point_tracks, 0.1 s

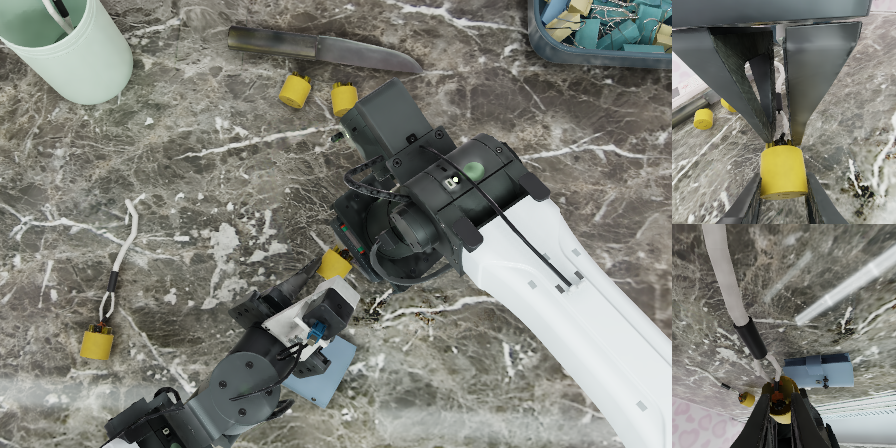R 18 26 667, -37 24 90, 60 80 3, 17. L -12 56 679, 54 -65 53, 70 70 15, 32. Camera 768, 2 -16 -99
0: (409.1, 220.3, 0.560)
1: (343.0, 235.0, 0.667)
2: (364.5, 263.6, 0.668)
10: (254.6, 366.5, 0.616)
11: (342.0, 294.8, 0.683)
12: (307.2, 260.7, 0.676)

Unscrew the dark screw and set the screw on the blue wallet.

0: (409.7, 219.8, 0.559)
1: (347.6, 240.7, 0.666)
2: (360.1, 257.3, 0.667)
10: (255.2, 367.1, 0.615)
11: (332.3, 284.4, 0.679)
12: (318.7, 271.2, 0.676)
